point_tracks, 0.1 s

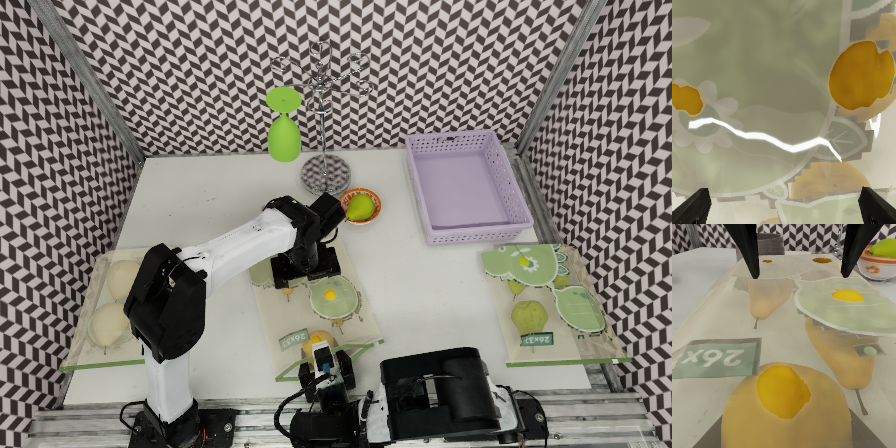R -35 268 819, -28 -64 71, 96 -25 14, 61. L -63 122 858, 2 53 85, 97 -22 12, 92. Camera 861, -2 -55 -83
0: (335.1, 404.8, 0.733)
1: (301.2, 355.4, 0.813)
2: (337.9, 344.0, 0.825)
10: (303.0, 253.6, 0.756)
11: (332.2, 272.7, 0.864)
12: (283.3, 284.6, 0.851)

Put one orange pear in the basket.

0: (342.0, 414.6, 0.719)
1: (314.4, 362.4, 0.803)
2: (332.7, 355.6, 0.809)
10: (302.4, 259.6, 0.781)
11: (327.5, 280.5, 0.889)
12: (279.6, 291.0, 0.869)
